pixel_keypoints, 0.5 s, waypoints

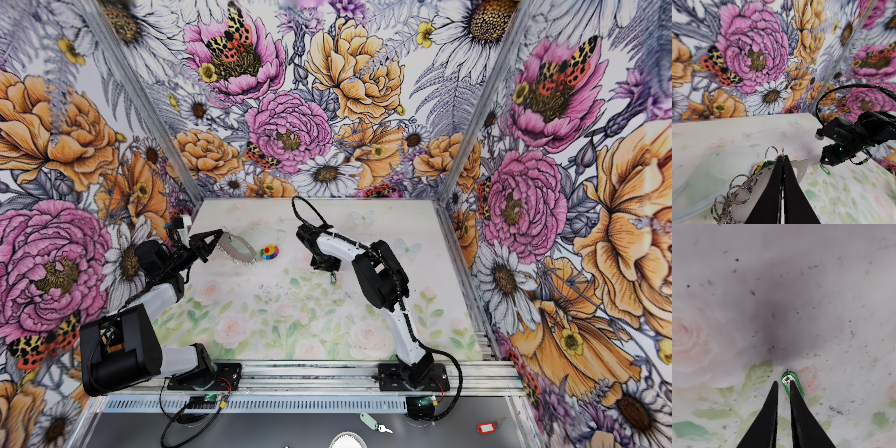R -20 163 961, 16 48 86, 96 13 -25, 13. L -368 29 809, 64 -58 50, 71 21 -67, 2. Camera 875, 0 -65 -76

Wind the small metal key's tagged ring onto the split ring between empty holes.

R488548511491566509501569506 L348551500384514504383513496
